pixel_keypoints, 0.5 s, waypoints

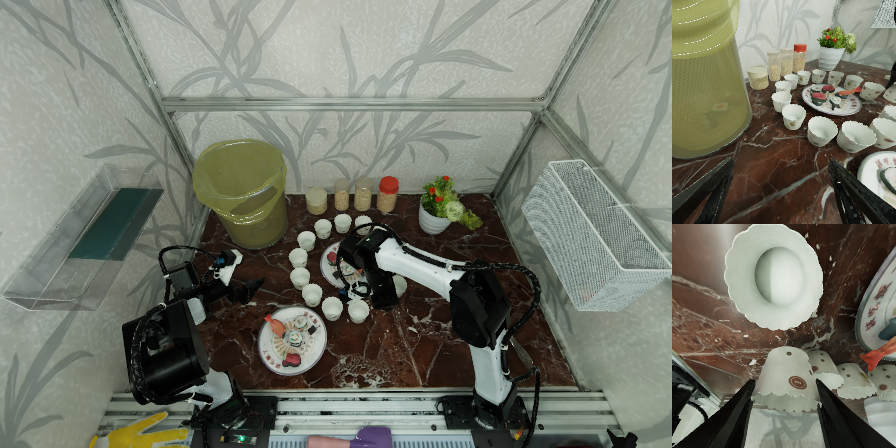R 140 208 857, 28 61 74, -13 -74 66, 60. L -247 136 881, 65 -34 68, 73 53 -44, 93. Camera 875, 0 -63 -77

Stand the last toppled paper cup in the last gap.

R540585530549631535543597525 L377600500428589498403552502
